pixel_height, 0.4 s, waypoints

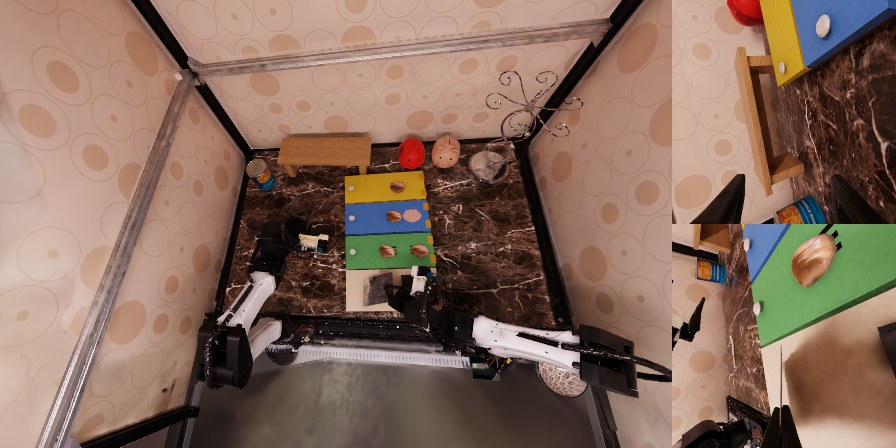R 44 856 133, -60 54 59, 55 81 -19, 2. L -206 814 360, 42 44 79, -21 90 -38, 60. Camera 962, -13 92 38, 99 14 0

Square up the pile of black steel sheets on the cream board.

R379287098502504526498 L308217162508500495501
